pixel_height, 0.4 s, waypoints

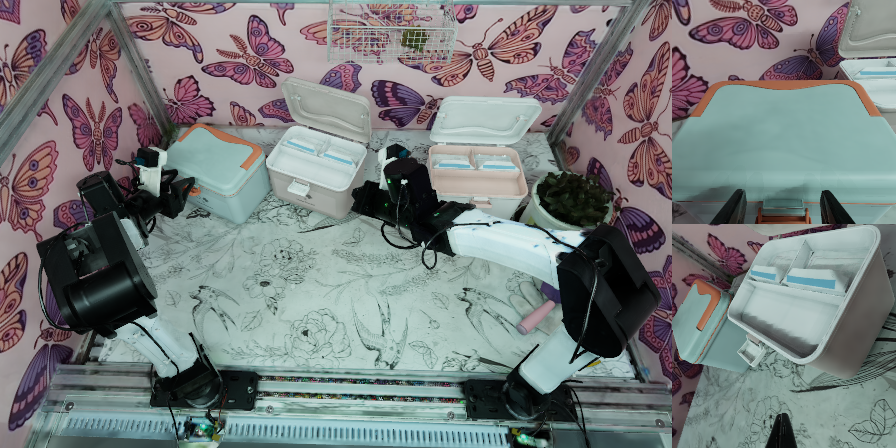R 39 658 524, -55 49 68, 76 62 18, 0. L -348 674 583, 43 24 87, 89 2 -45, 43. Camera 842, -1 83 56, 100 1 0

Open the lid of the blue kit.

R302187183508486507500 L185180150503502496497
